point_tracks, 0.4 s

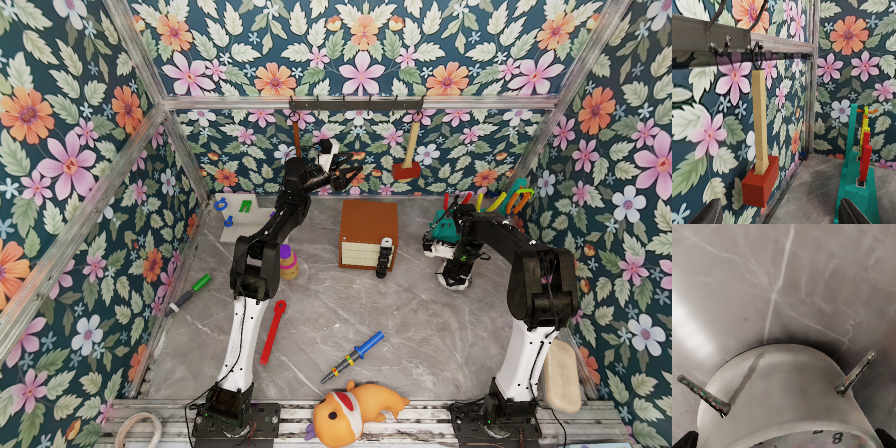R 364 147 971, 1 62 79, 50 -68 53, 87. L 52 -179 927, 90 -41 13, 40 71 -58, 60. Camera 889, -1 -64 -77
0: (466.6, 250.3, 0.877)
1: (448.9, 285.6, 0.943)
2: (459.3, 259.0, 0.999)
10: (316.4, 178.9, 0.911)
11: (359.7, 171.2, 0.903)
12: (347.8, 154.9, 0.950)

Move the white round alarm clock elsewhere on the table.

0: (466.2, 251.8, 0.879)
1: (448.5, 288.2, 0.942)
2: (459.3, 260.2, 1.003)
10: (313.5, 186.2, 0.895)
11: (357.4, 177.8, 0.889)
12: (345.0, 161.6, 0.937)
